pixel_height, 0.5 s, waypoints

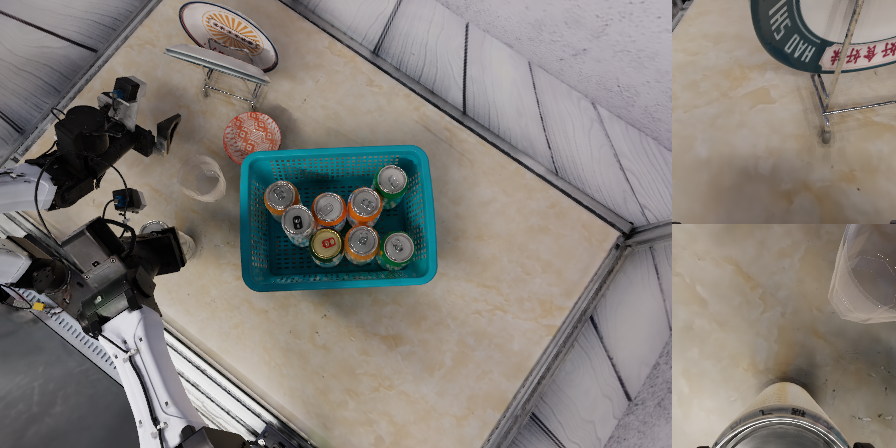R -319 830 128, -9 85 52, 98 -1 18, 57. L -360 875 395, 41 48 77, 87 6 -50, 88. Camera 960, 0 98 18, 100 0 0

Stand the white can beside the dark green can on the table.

R152236137505498502485 L155108085
